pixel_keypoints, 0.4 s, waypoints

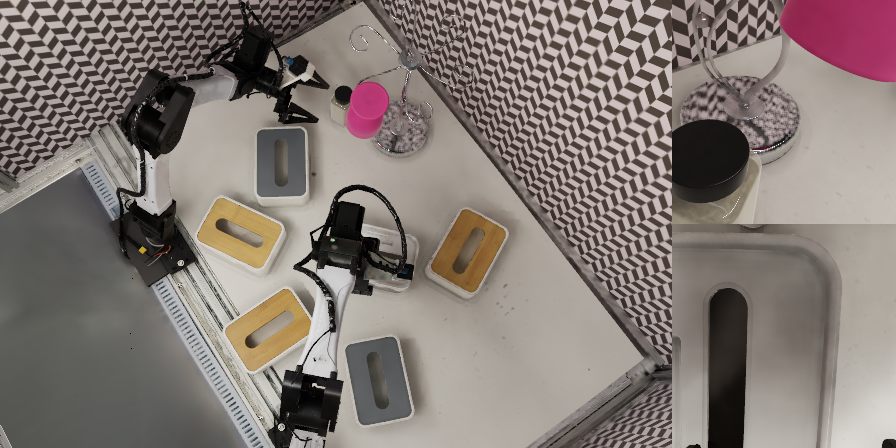R 68 93 1258, 36 19 91, -16 98 -14, 69. L -39 -276 1383, 92 35 18, -25 88 -41, 93. Camera 1380, 0 -26 -96

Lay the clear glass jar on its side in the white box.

R513555500536537500529597500 L438272498482334503496266493
